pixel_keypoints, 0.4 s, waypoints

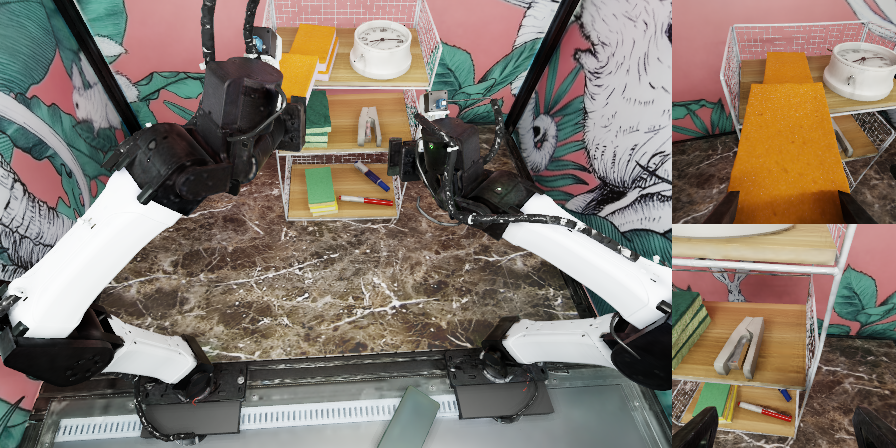R 148 -153 710, -13 -58 80, 99 -10 8, 87. L -80 -180 574, 17 -59 79, 98 14 -11, 54. Camera 838, 0 -57 -82

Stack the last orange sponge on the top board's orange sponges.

R611428493554388491612376497 L421356471458311483435307474
